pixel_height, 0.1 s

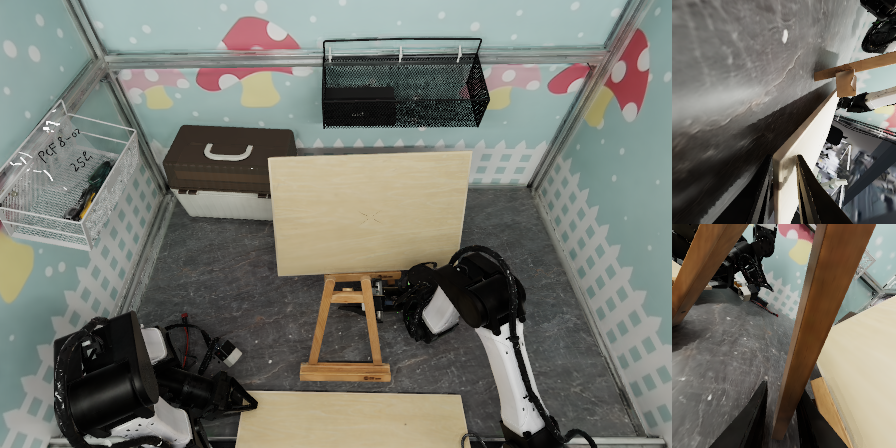R 22 823 444, -100 4 0, -2 -53 85, 29. L -176 850 219, 82 57 -9, 58 -81 7, 26. Camera 880, 0 77 64, 100 0 0

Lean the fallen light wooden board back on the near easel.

R344298062500501501501 L247406029500500500499
